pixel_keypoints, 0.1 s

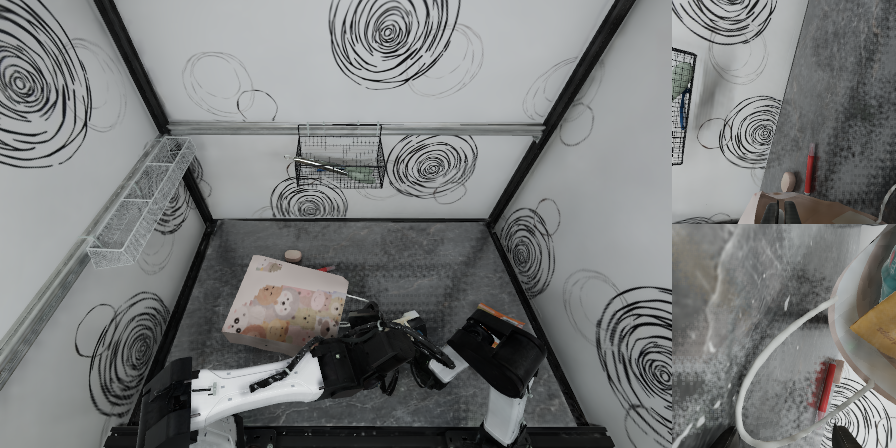R 68 336 859, -82 0 58, -38 -76 -54, 50. L 84 193 684, 20 -41 89, 25 90 36, 4. Camera 892, 1 -67 -74

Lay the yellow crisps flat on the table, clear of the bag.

R561686500527681503518659497 L533686502538631502537623506
